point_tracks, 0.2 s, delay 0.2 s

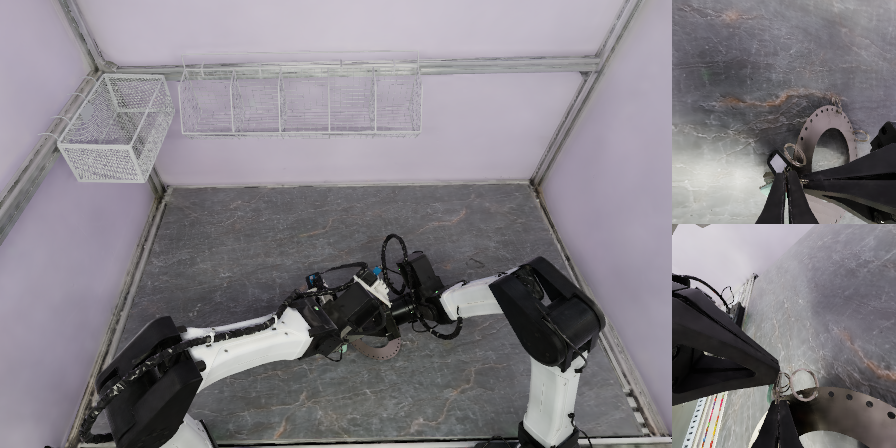R 40 227 852, -91 40 7, 0 -18 98, 2. L 5 218 836, 11 18 98, 92 -40 -3, 1. Camera 871, 0 -64 -77
0: (406.2, 308.0, 0.843)
1: (354.8, 331.6, 0.842)
2: (354.4, 327.2, 0.863)
10: (331.9, 331.8, 0.719)
11: (343.2, 325.0, 0.836)
12: (334.0, 328.9, 0.836)

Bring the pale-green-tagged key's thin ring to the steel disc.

0: (406.1, 308.2, 0.843)
1: (354.2, 330.6, 0.842)
2: (355.0, 329.1, 0.862)
10: (337.8, 343.1, 0.718)
11: (344.3, 326.4, 0.837)
12: (335.6, 330.2, 0.838)
